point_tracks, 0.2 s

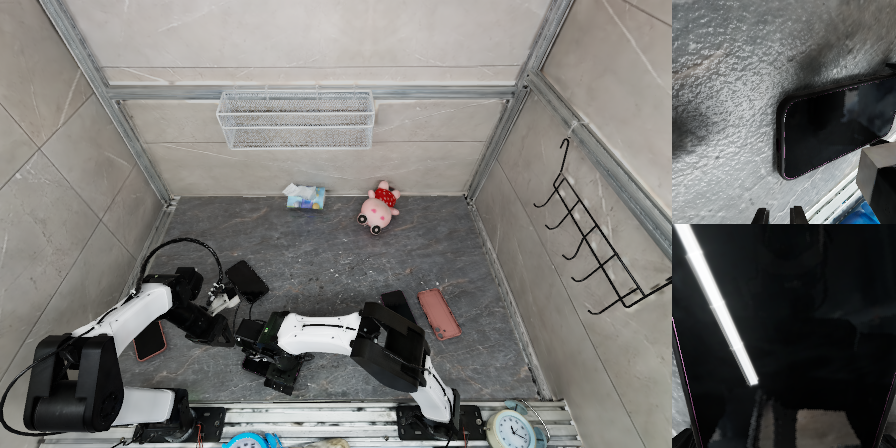R -114 375 822, 1 64 77, 31 -73 61, 83. L -275 303 815, 51 66 54, 80 -15 -58, 12. Camera 888, 0 -64 -77
0: (285.6, 354.0, 0.730)
1: (283.6, 390.2, 0.790)
2: (299.3, 350.0, 0.853)
10: (192.7, 319.0, 0.749)
11: (232.2, 342.9, 0.805)
12: (224.6, 342.1, 0.824)

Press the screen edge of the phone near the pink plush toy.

0: (285.1, 352.9, 0.724)
1: (283.3, 389.3, 0.785)
2: (298.9, 349.1, 0.847)
10: (198.6, 325.1, 0.761)
11: (237.0, 348.4, 0.817)
12: (229.5, 347.7, 0.835)
